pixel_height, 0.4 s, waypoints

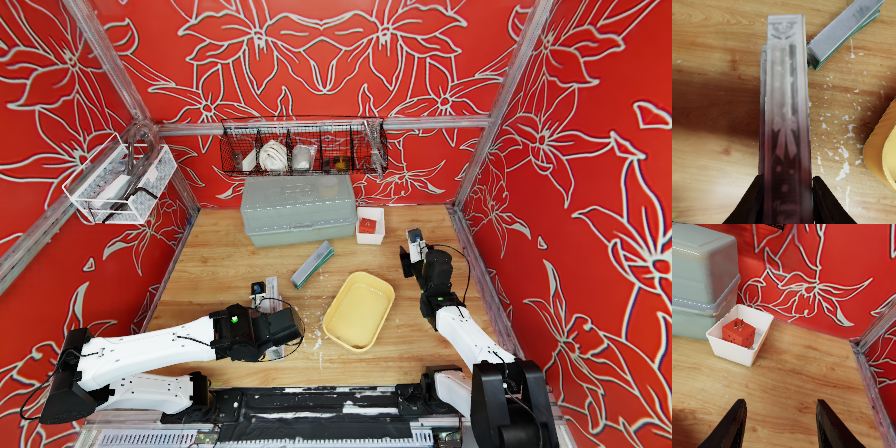R 210 669 505, -8 28 96, 97 -22 14, 49. L -190 708 290, -5 82 57, 99 -5 16, 32. Camera 859, -2 74 67, 100 3 0

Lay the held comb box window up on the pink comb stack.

R417245195491513509501 L268325137501498507493
